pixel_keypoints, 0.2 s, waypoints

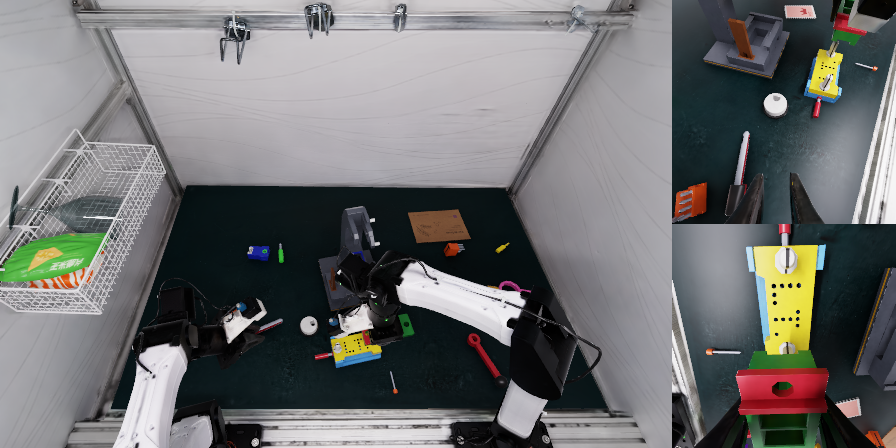R 98 242 800, 3 62 78, -19 -76 62, 50. L -175 244 777, 66 13 74, 48 68 -56, 23. Camera 877, 1 -64 -77

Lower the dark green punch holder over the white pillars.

R540628503537680509531644498 L371674500426679498417651503
